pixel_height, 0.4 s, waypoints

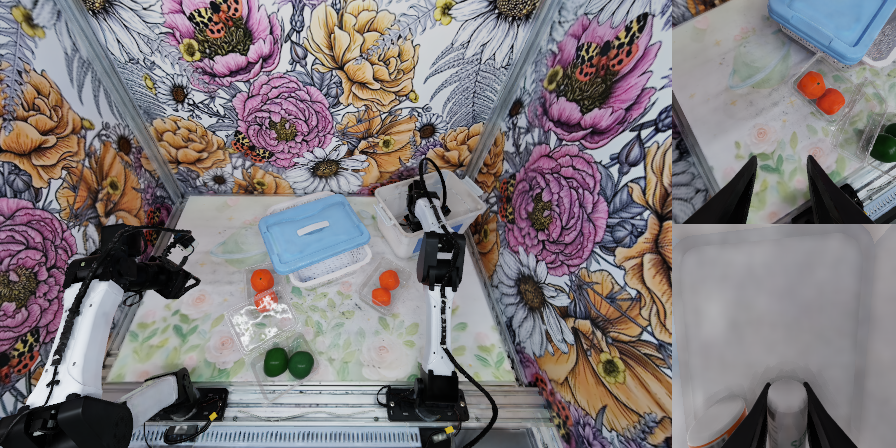R 321 847 670, 30 93 21, 37 9 -92, 32. L -373 658 372, 27 85 45, 86 0 -51, 51. Camera 867, 1 76 64, 100 -1 0

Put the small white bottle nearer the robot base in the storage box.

R420233023500500500489 L188279208499500500501
